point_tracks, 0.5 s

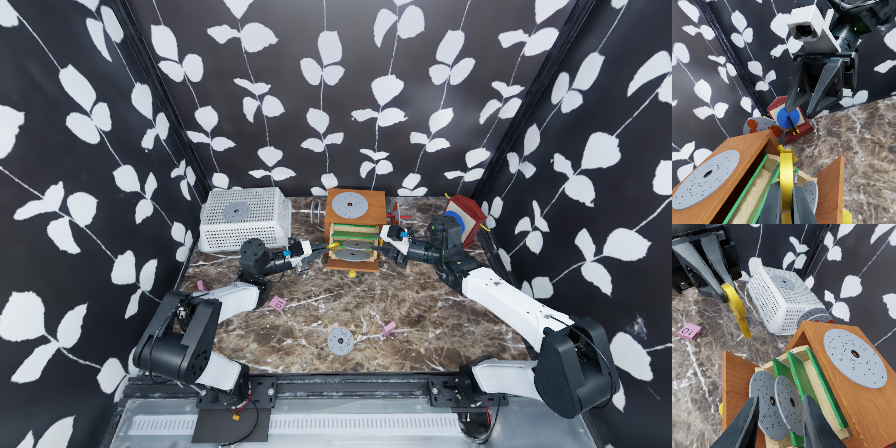R 114 49 752, -86 -16 48, 33 -90 30, 34. L -30 67 740, 96 -26 14, 28 93 -24, 8. Camera 856, 1 -64 -77
0: (421.1, 250.7, 0.694)
1: (374.3, 250.8, 0.744)
2: (379.8, 233.1, 0.760)
10: (281.5, 260.6, 0.723)
11: (326.4, 253.4, 0.736)
12: (323.6, 243.7, 0.743)

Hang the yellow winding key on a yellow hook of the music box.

0: (412.9, 253.3, 0.718)
1: (367.9, 264.5, 0.741)
2: (367.2, 244.8, 0.751)
10: (297.7, 264.5, 0.704)
11: (344.0, 268.3, 0.704)
12: (344.0, 260.5, 0.708)
